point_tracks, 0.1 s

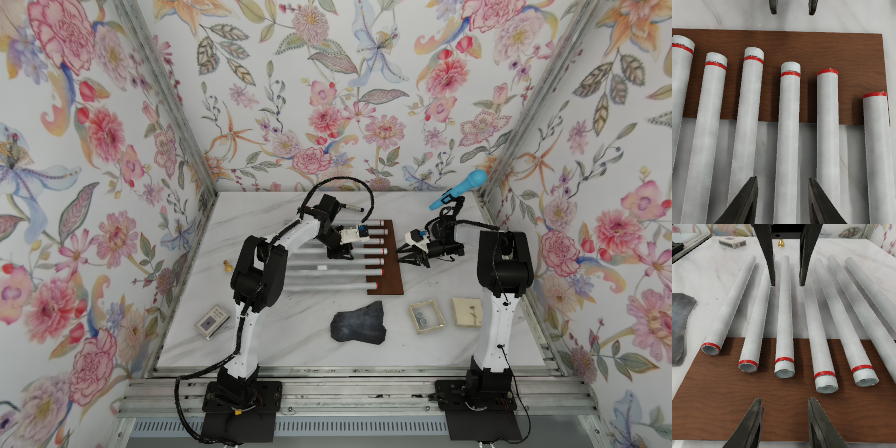R 216 107 985, -92 24 30, 0 -78 62, 32. L 47 96 974, 57 49 66, 4 78 -62, 36. Camera 887, 0 -63 -77
0: (435.7, 247.9, 0.949)
1: (400.6, 262.1, 0.968)
2: (398.5, 249.1, 1.001)
10: (329.0, 236.1, 0.895)
11: (350.6, 259.8, 0.956)
12: (349.4, 245.6, 0.991)

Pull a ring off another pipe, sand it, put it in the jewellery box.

0: (431.7, 249.6, 0.959)
1: (396.9, 263.3, 0.975)
2: (394.8, 250.3, 1.009)
10: (329.5, 237.9, 0.907)
11: (352.6, 261.7, 0.960)
12: (351.8, 247.8, 0.997)
